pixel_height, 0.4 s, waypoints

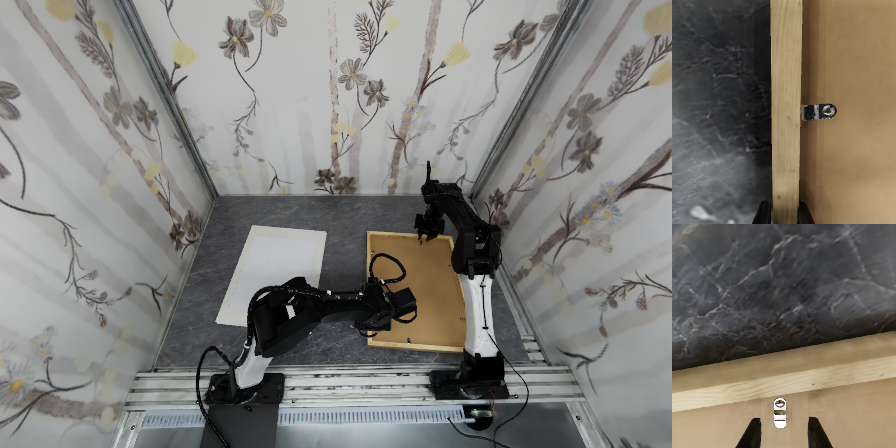R 347 840 633, 0 100 0, 95 0 -30, 22. L 116 851 316, 2 97 25, 100 0 -7, 13. Camera 880, 1 77 64, 100 -1 0

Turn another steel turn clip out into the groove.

R423239033501500500501 L370321029500500500487
